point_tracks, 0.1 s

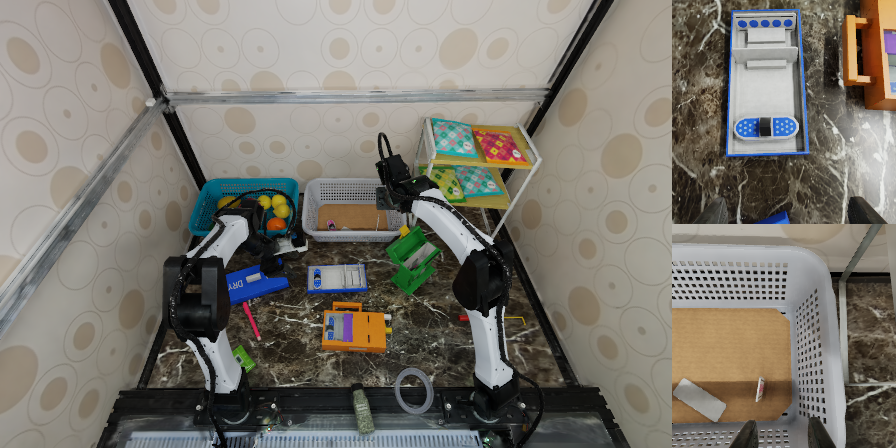R 172 -78 938, 6 -4 100, 100 -4 -6, 30. L -125 119 869, 63 50 59, 1 76 -65, 65. Camera 875, 0 -64 -77
0: (396.1, 197.3, 0.818)
1: (382.7, 199.6, 0.940)
2: (398.6, 199.0, 0.937)
10: (260.7, 246.3, 0.798)
11: (291.8, 277.9, 0.841)
12: (294.2, 253.0, 0.897)

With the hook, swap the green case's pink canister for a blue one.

0: (409.8, 200.8, 0.785)
1: (391.0, 207.2, 0.904)
2: (407.0, 203.8, 0.906)
10: (260.7, 246.3, 0.798)
11: (291.8, 278.1, 0.841)
12: (294.2, 252.9, 0.897)
